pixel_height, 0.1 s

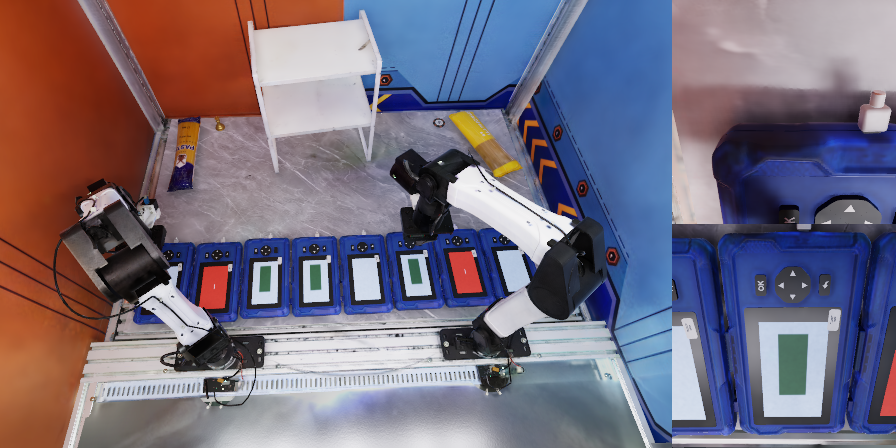R 190 758 393, 1 100 -2, 100 -1 5, 0. L -460 866 408, -1 100 1, 100 1 6, 0. Camera 912, 0 87 50, 100 0 0

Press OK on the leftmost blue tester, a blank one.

R419240154500500500500 L157255039498500499500
